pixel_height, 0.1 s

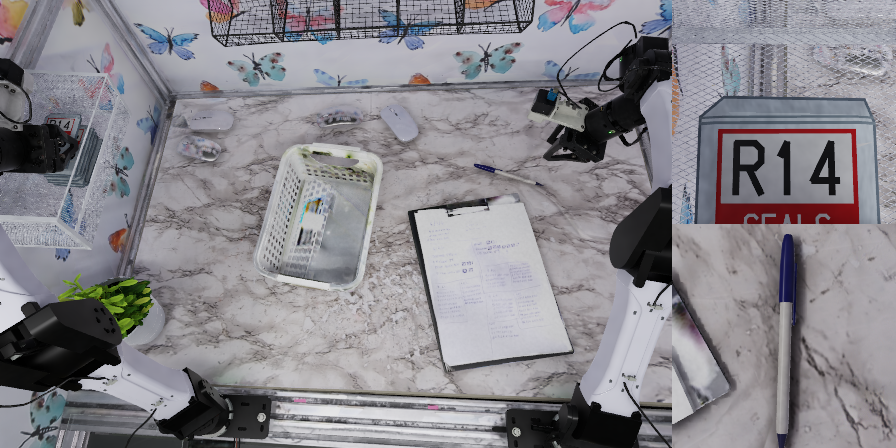R 332 728 472, -44 88 17, 38 1 93, 35. L -495 511 391, -5 78 62, 99 10 -4, 57. Camera 854, -10 90 42, 99 11 0

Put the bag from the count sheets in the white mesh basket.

R553148127500500500501 L054149338491498504489
